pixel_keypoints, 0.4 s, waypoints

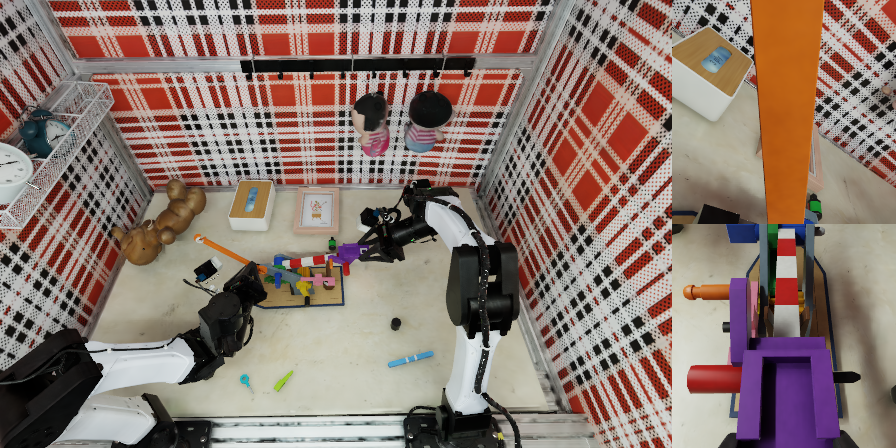R 67 65 868, -82 40 40, -6 -77 64, 40. L -201 103 831, 5 -67 74, 77 -44 -46, 11. Camera 879, -1 -64 -77

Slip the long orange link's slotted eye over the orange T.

R571511502528545515527534486 L404631494419564500413567491
